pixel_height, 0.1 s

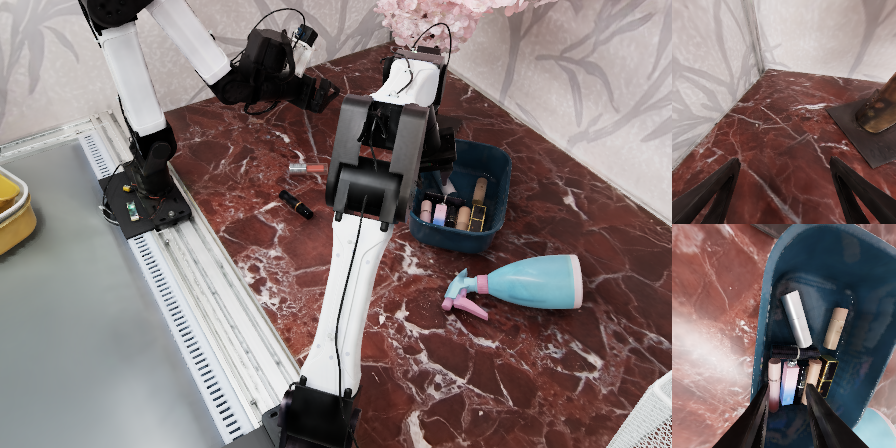R 166 663 751, 28 95 13, 96 -27 -10, 39. L -41 648 1036, 58 40 71, 77 2 -64, 93. Camera 738, 0 72 70, 100 0 0

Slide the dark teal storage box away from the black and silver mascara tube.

R400158115506478504501 L316083090500500500500
